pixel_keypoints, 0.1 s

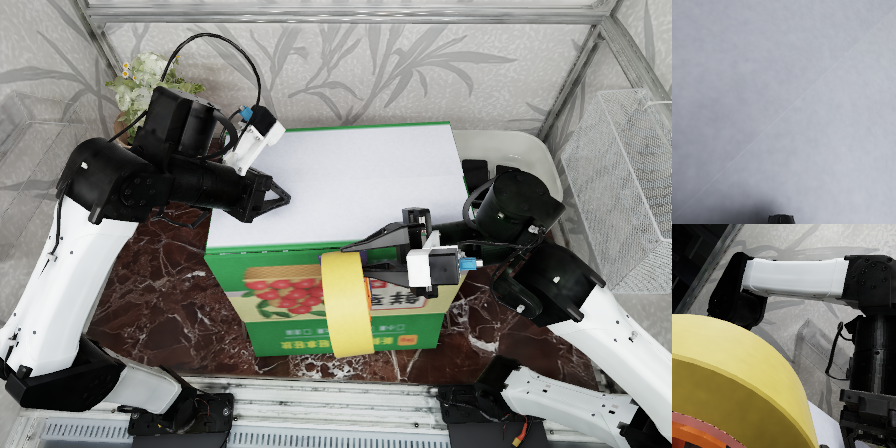R 20 42 475, -99 13 -9, -12 -99 -9, 24. L -81 -39 605, 68 9 72, 67 32 -67, 0. Camera 878, -3 -56 -83

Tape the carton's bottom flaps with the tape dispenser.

R616535495520573490517538492 L380451526452484520445478520
